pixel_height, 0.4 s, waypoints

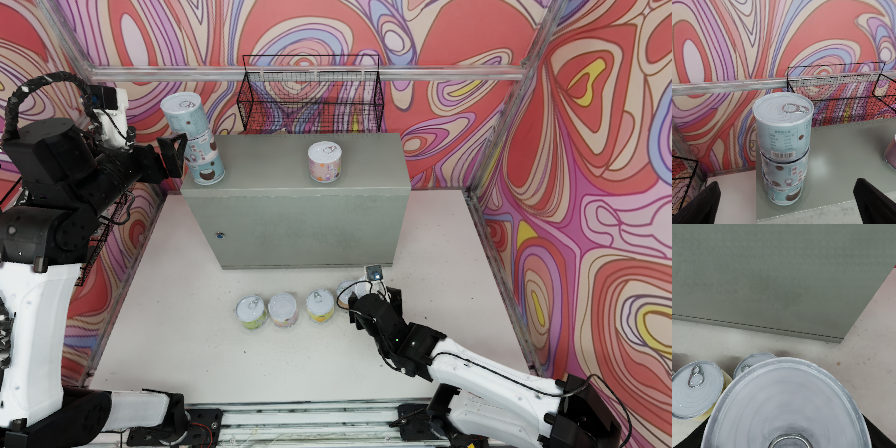R 78 733 375, -14 51 85, 99 0 16, 74. L -317 350 478, 15 16 97, 99 0 -15, 93. Camera 880, -1 78 63, 100 1 0

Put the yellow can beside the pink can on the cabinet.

R389237309507494500484
